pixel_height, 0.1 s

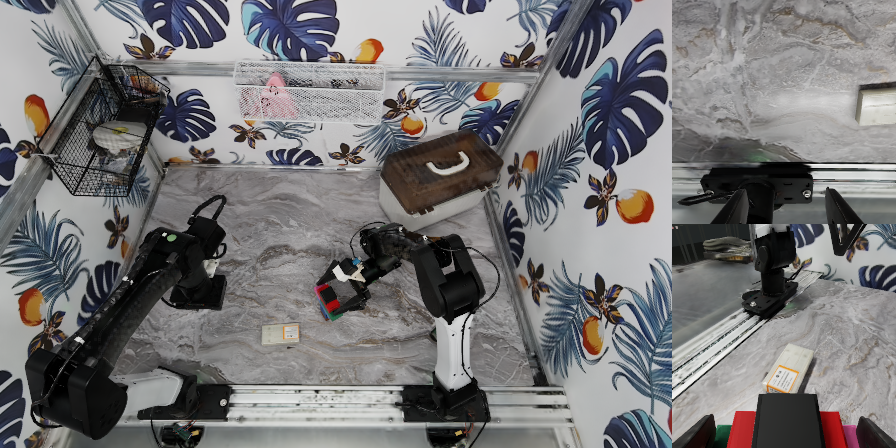R 4 830 350, -84 25 -48, -49 2 87, 85. L -271 775 303, -2 100 -5, 100 2 -1, 49. Camera 946, 2 82 57, 100 -2 0

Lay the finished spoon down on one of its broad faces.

R330297116500500500494 L208306170500500500501
